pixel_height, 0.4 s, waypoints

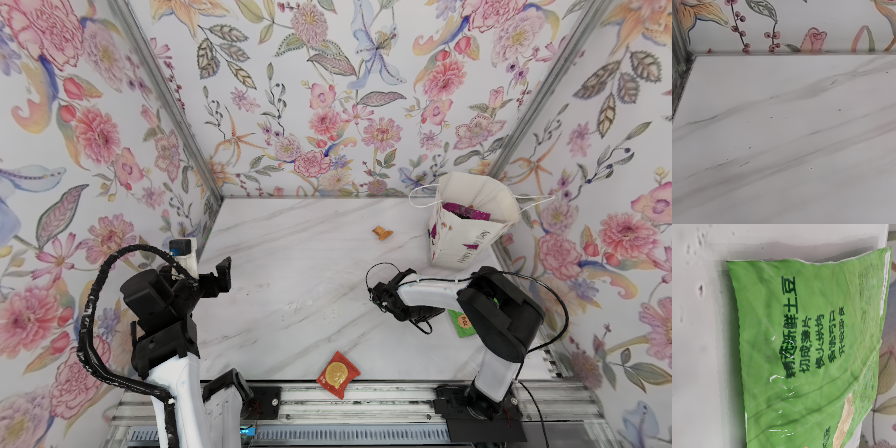R 315 742 303, 79 53 30, 53 -84 10, 23. L -317 539 327, 0 34 94, 100 0 0, 94. Camera 799, 0 77 64, 100 0 0

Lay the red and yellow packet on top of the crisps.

R441302090497503500501 L209262259499499500500
